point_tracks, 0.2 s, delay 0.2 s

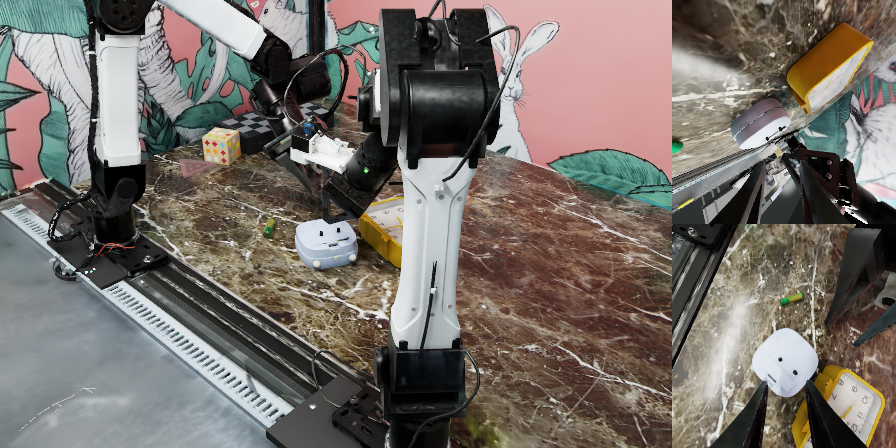R 0 -22 981, -43 52 74, 46 -58 68, 37. L -30 -72 1060, 46 86 -21, 84 -50 -22, 33. Camera 579, 0 -86 -51
0: (373.2, 162.2, 0.893)
1: (327.2, 220.0, 0.962)
2: (344.4, 199.0, 1.000)
10: (285.7, 119.3, 1.086)
11: (331.5, 171.8, 1.055)
12: (304.6, 188.3, 1.066)

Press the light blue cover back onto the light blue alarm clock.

0: (374.1, 163.2, 0.916)
1: (332.3, 231.4, 0.962)
2: (334.9, 211.4, 1.003)
10: (279.4, 131.6, 1.077)
11: (322.4, 184.5, 1.039)
12: (308.6, 197.5, 1.062)
